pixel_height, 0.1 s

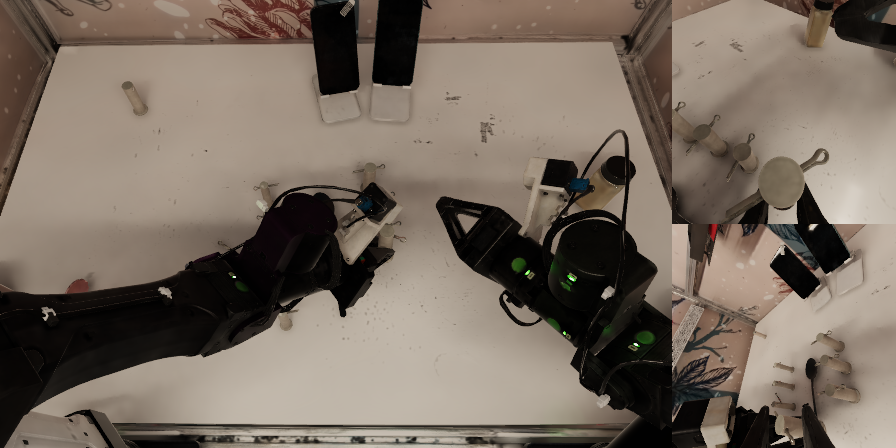R 134 508 270, -56 28 78, 57 81 12, 24. L 56 592 256, 72 54 43, 56 -9 -83, 19. Camera 700, -1 90 44, 100 1 0

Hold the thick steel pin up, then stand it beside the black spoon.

R454211191497500498501 L383253081501456498481
